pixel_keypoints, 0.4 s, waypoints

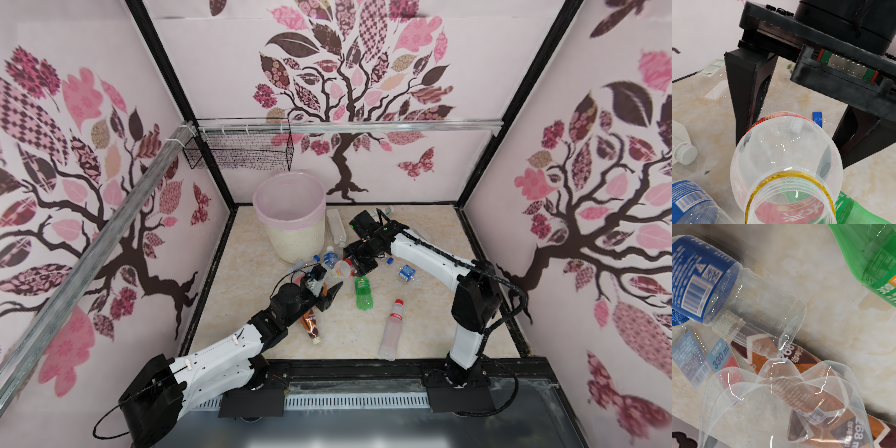R 51 144 837, -42 51 75, 50 82 -28, 58. L -11 173 765, 68 -40 61, 71 54 -45, 54. Camera 897, -1 -64 -77

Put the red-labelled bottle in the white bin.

R533540500510550498520575502 L467613488507588477487564484
